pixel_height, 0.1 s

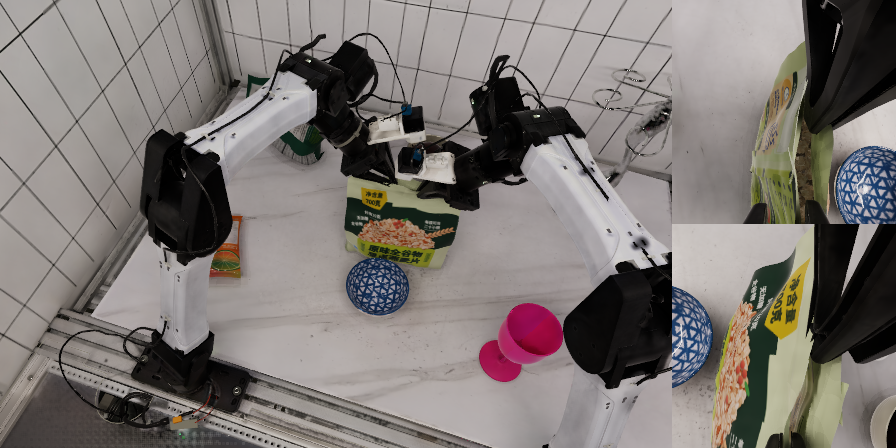R 157 605 463, -53 82 22, 4 -23 97, 4. L 97 596 495, 66 74 -16, -11 -11 -99, 20. Camera 808, 1 84 55, 100 -1 0

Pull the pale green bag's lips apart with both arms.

R424204174491501497496 L388179192498499505499
